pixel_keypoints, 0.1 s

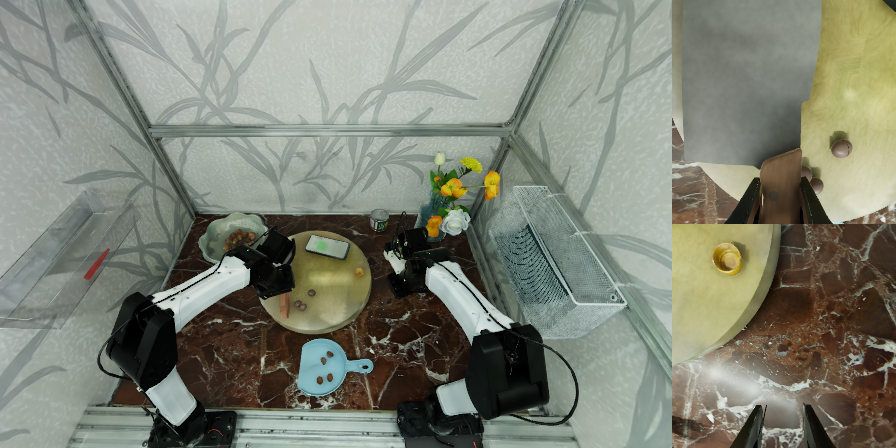R 182 183 841, -11 41 90, 93 -29 24, 30. L -156 191 869, 14 43 89, 96 -28 -2, 26. Camera 888, -2 -66 -75

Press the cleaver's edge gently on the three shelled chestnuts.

R577579500556598502569591499 L434573505446586510439586509
